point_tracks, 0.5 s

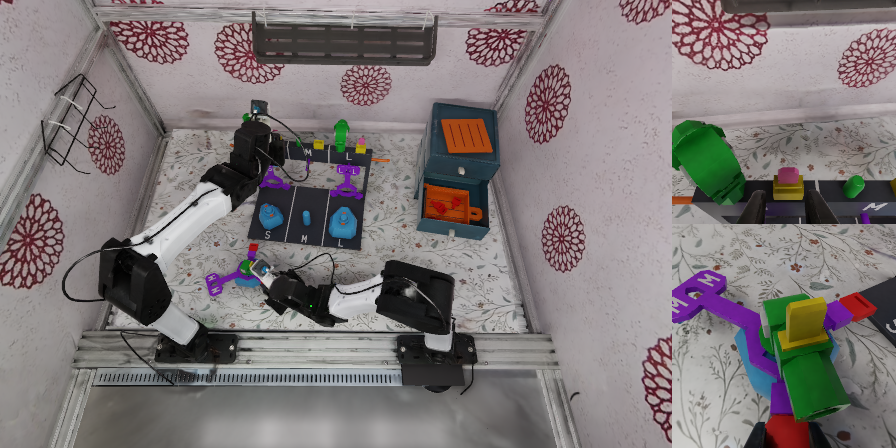R -182 158 943, -68 -16 71, 57 -73 39, 23. L -163 -219 877, 9 -63 77, 99 10 -3, 27. Camera 972, 2 -48 -88
0: (294.7, 296.7, 0.858)
1: (262.4, 289.5, 0.935)
2: (272.8, 276.7, 0.951)
10: (258.0, 159.2, 0.784)
11: (279.7, 136.4, 0.876)
12: (261.1, 134.7, 0.877)

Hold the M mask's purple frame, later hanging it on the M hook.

0: (293.3, 294.3, 0.841)
1: (261.5, 282.5, 0.917)
2: (266.5, 276.5, 0.925)
10: (258.0, 159.2, 0.784)
11: (279.7, 136.5, 0.876)
12: (261.1, 134.7, 0.878)
